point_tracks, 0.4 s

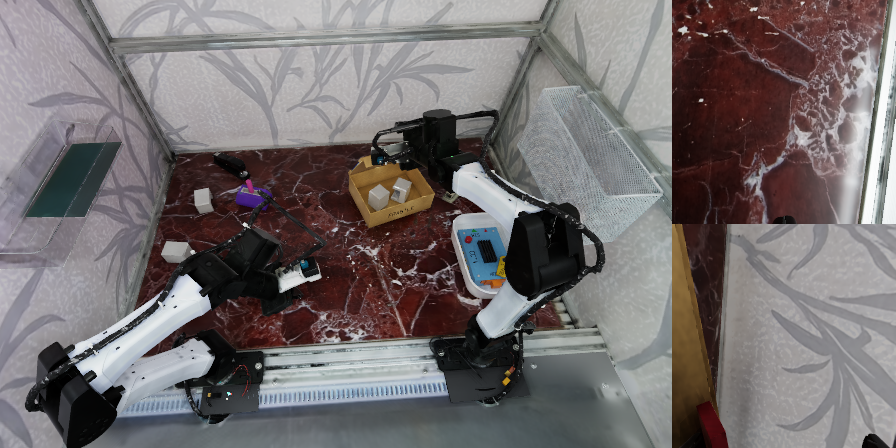R 166 -221 902, -32 -46 83, -16 -84 -52, 70. L -88 162 791, 56 34 75, 26 79 -55, 0. Camera 872, -2 -57 -82
0: (424.7, 152.2, 0.803)
1: (401.1, 155.1, 0.926)
2: (399.0, 121.7, 0.879)
10: (258.8, 284.1, 0.700)
11: (298.2, 299.3, 0.785)
12: (296.5, 291.3, 0.796)

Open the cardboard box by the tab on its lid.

0: (417.5, 137.8, 0.809)
1: (396.3, 145.5, 0.934)
2: (392.8, 111.8, 0.892)
10: (258.8, 284.2, 0.700)
11: (298.1, 299.4, 0.785)
12: (296.4, 291.4, 0.796)
